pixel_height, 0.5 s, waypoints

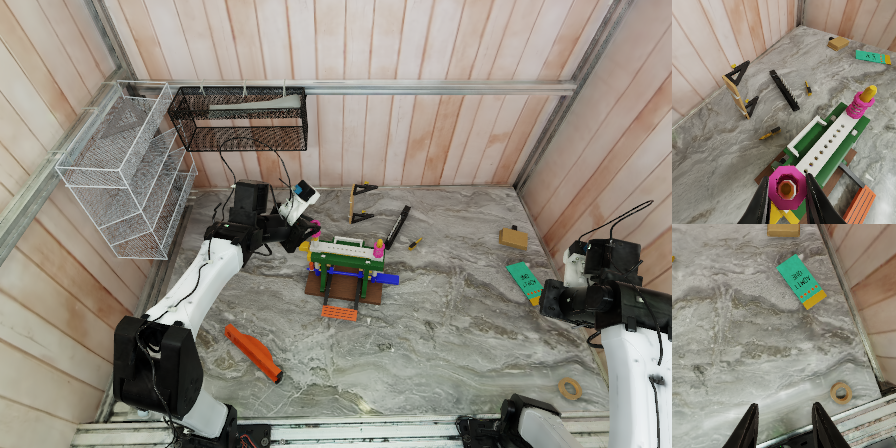R 438 654 329, 15 88 46, 95 0 -31, 38. L -53 650 525, 69 52 50, 58 0 -81, 25. Camera 887, 0 78 63, 100 0 0

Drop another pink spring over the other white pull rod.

R554303233500500500501 L313227230501500500475
